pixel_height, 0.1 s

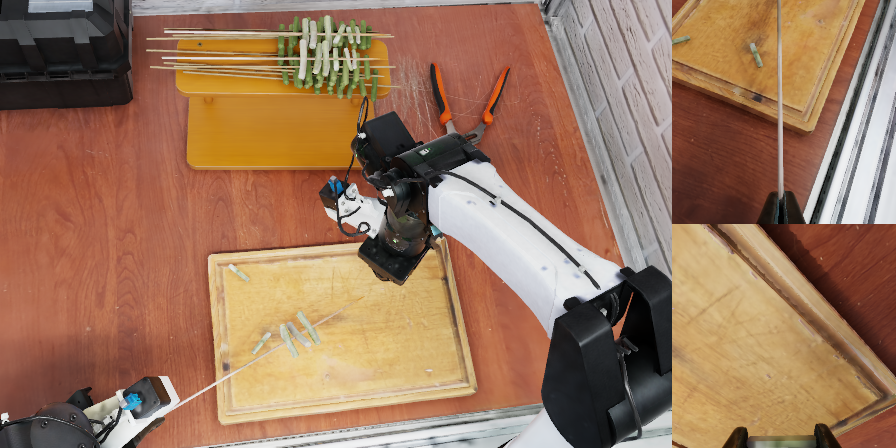R 153 780 295, 1 100 -2, 59 1 81, 34. L -132 767 88, 60 71 38, 53 1 -85, 1. Camera 872, 9 91 40, 99 -10 0

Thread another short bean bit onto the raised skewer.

R396267107500448501497 L151421105500500500499
